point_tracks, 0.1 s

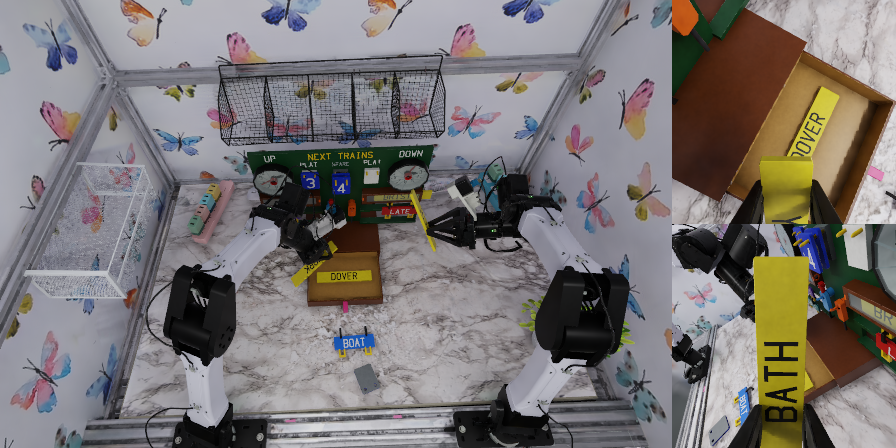R 220 10 856, -93 7 35, 28 -45 85, 29. L -28 69 960, 52 33 79, 49 64 -59, 29. Camera 945, -2 -57 -82
0: (489.9, 224.9, 0.814)
1: (432.3, 233.5, 0.835)
2: (433.7, 223.6, 0.877)
10: (296.5, 236.7, 0.866)
11: (329.5, 257.8, 0.946)
12: (320.4, 244.6, 0.975)

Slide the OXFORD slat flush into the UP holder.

0: (489.9, 224.8, 0.814)
1: (432.4, 232.2, 0.840)
2: (433.5, 224.6, 0.872)
10: (313.3, 241.6, 0.867)
11: (335.7, 267.6, 0.952)
12: (330.4, 255.8, 0.974)
